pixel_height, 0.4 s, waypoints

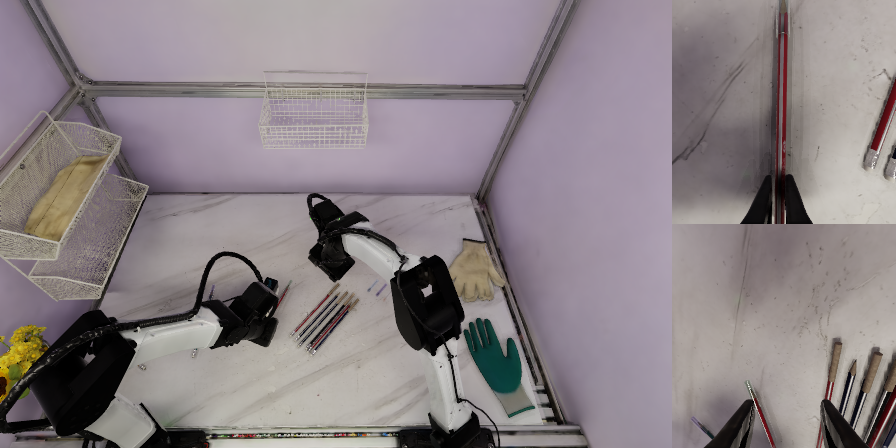R -16 825 517, -21 96 19, 75 28 -61, 46. L -170 878 381, 11 91 39, 93 4 -36, 6. Camera 906, 1 78 63, 100 -1 0

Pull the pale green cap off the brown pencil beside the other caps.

R325269080 L292314043505536492494
